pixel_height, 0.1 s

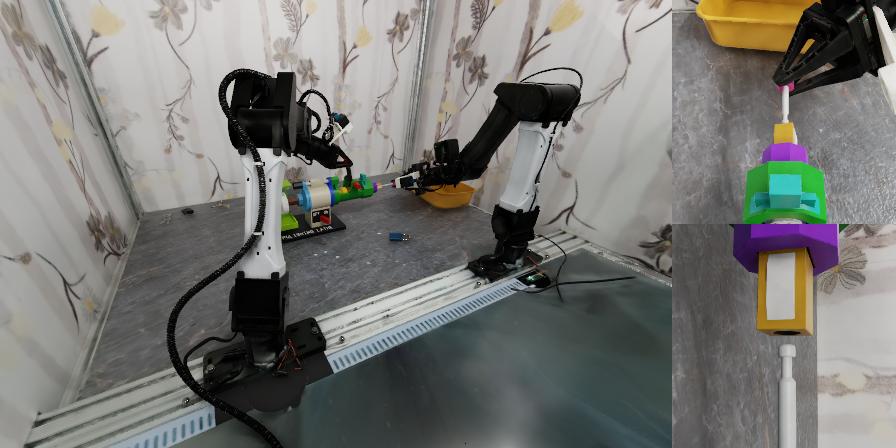R 207 328 891, -81 35 47, -18 -91 36, 15. L 35 234 814, 81 45 38, 42 2 -91, 22. Camera 430, 0 48 88, 100 0 0

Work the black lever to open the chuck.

R396183102500500500485 L339166187493492504478
